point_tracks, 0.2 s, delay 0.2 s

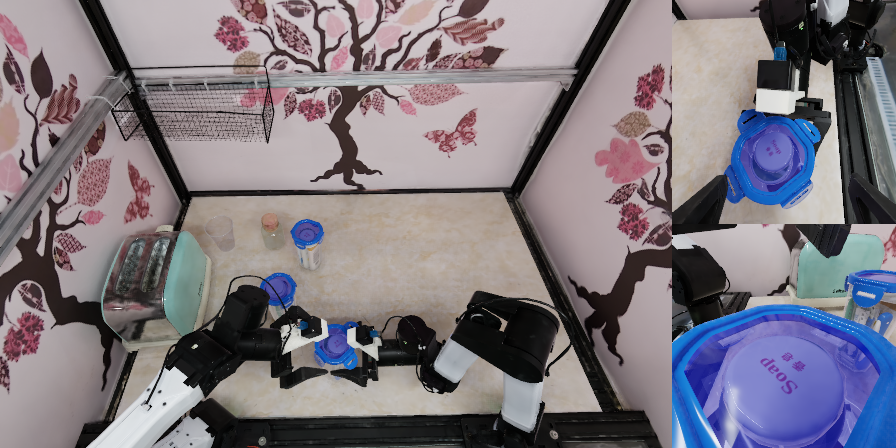R 2 292 780, -98 10 16, 3 -76 65, 76. L -36 246 693, 82 23 52, 14 81 -57, 90. Camera 875, -1 -64 -77
0: (390.8, 352.2, 0.761)
1: (336.2, 376.7, 0.749)
2: (337.4, 333.7, 0.811)
10: (262.0, 344.3, 0.630)
11: (321.2, 376.7, 0.661)
12: (315.3, 320.6, 0.724)

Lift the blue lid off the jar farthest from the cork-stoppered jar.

0: (389.4, 346.0, 0.769)
1: (339.7, 377.5, 0.745)
2: (333.6, 339.9, 0.799)
10: (265.0, 342.6, 0.630)
11: (324.8, 371.1, 0.668)
12: (315.8, 315.2, 0.727)
